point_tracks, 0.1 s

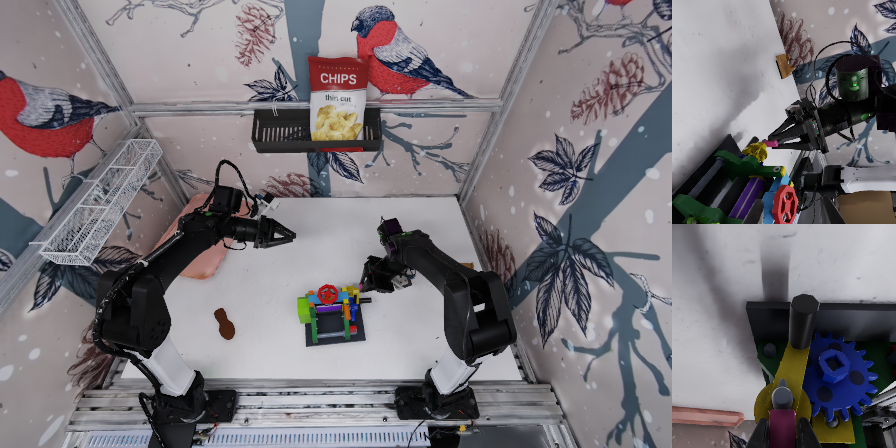R 82 184 859, -50 58 64, 10 78 -62, 13. L -128 37 802, 93 18 32, 36 -31 -88, 31. Camera 881, -1 -64 -77
0: (389.2, 267.0, 0.781)
1: (363.0, 281.5, 0.869)
2: (364.7, 291.8, 0.848)
10: (244.4, 229.9, 0.764)
11: (291.6, 234.8, 0.780)
12: (287.5, 239.9, 0.825)

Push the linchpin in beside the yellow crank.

0: (389.4, 267.1, 0.781)
1: (362.8, 279.7, 0.872)
2: (365.2, 294.1, 0.844)
10: (244.4, 230.0, 0.764)
11: (291.6, 234.9, 0.781)
12: (287.5, 239.9, 0.825)
